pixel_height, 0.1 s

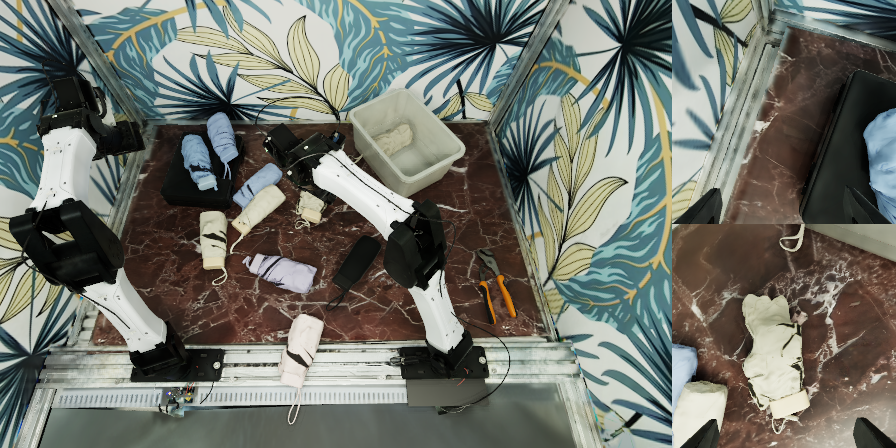R -30 720 499, 13 87 48, 85 15 -50, 80. L -513 682 581, -19 82 54, 95 1 32, 73. Camera 881, 1 88 47, 100 -1 0

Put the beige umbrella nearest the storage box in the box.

R313191111492491488499 L124144199500500500501
